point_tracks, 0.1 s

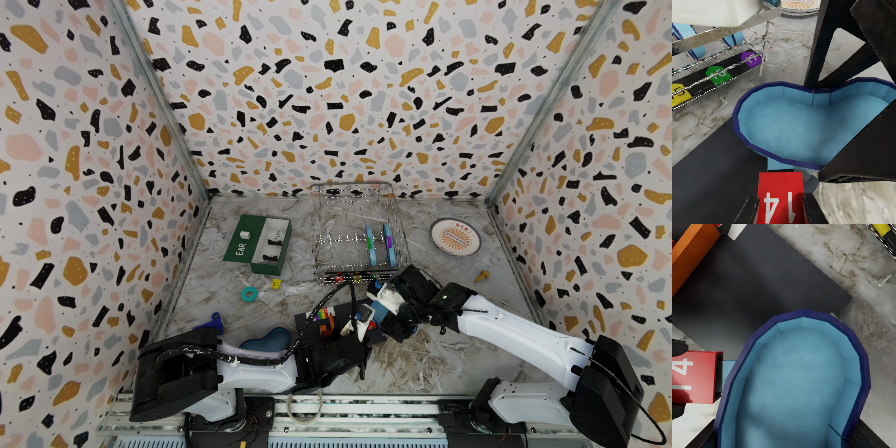R 145 253 786, -33 41 85, 59 -61 53, 69. L 80 273 767, 58 -21 78, 78 42 -47, 24. Camera 870, 2 -64 -77
0: (415.4, 311.5, 0.685)
1: (381.7, 332.0, 0.763)
2: (398.1, 306.1, 0.810)
10: (340.4, 354.5, 0.673)
11: (373.9, 333.9, 0.757)
12: (359.8, 323.9, 0.777)

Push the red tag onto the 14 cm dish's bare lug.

0: (415.2, 310.5, 0.684)
1: (382.8, 328.4, 0.768)
2: (396.8, 306.6, 0.806)
10: (340.9, 353.7, 0.673)
11: (372.3, 331.0, 0.760)
12: (361.3, 323.7, 0.775)
